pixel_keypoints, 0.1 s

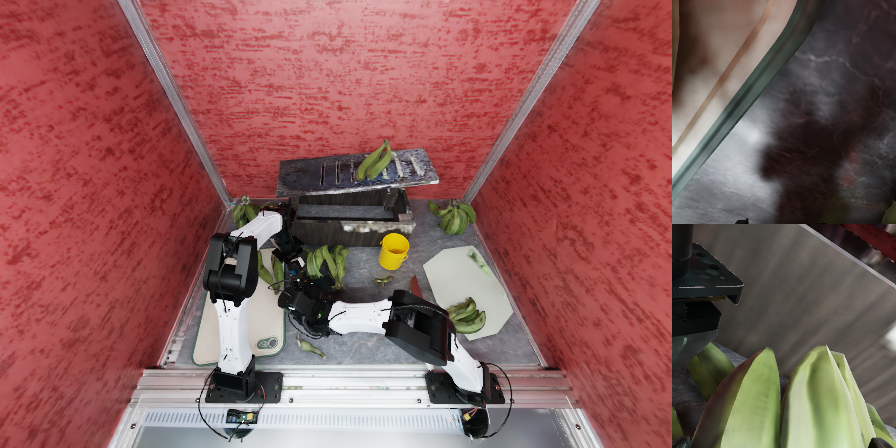R -71 145 767, 3 -62 78, 88 -36 -32, 73. L -155 144 866, 17 69 70, 71 -58 40, 25. Camera 797, 1 -63 -77

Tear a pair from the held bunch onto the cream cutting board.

R472611457469561451490554443 L450527495464552492457560498
